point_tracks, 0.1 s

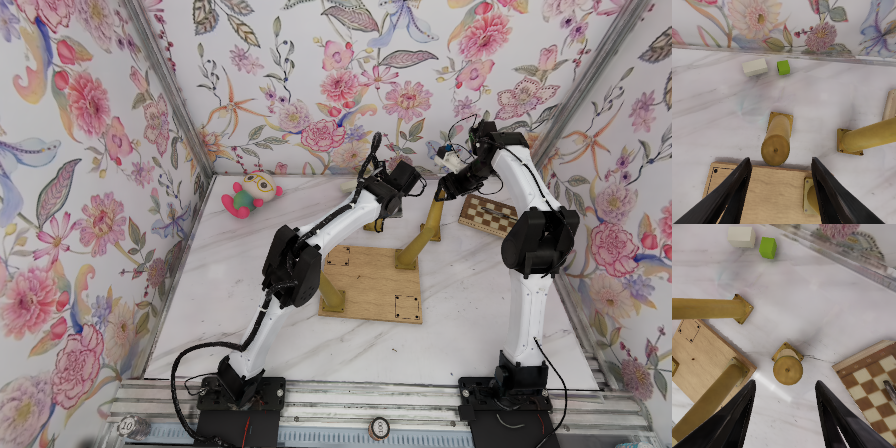R 319 -85 940, -32 38 87, 85 -29 44, 62. L 122 -50 921, 4 -3 100, 100 -6 -4, 62. Camera 858, -1 -61 -79
0: (474.5, 173.4, 0.836)
1: (435.9, 198.5, 0.922)
2: (455.7, 191.3, 0.958)
10: (383.5, 205.1, 0.801)
11: (393.6, 205.6, 0.919)
12: (364.6, 207.3, 0.922)

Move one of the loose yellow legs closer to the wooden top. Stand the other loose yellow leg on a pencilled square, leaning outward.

0: (469.4, 177.3, 0.857)
1: (432.1, 200.5, 0.945)
2: (451.7, 192.9, 0.980)
10: (382.6, 204.8, 0.825)
11: (393.4, 204.5, 0.942)
12: (365.2, 206.1, 0.947)
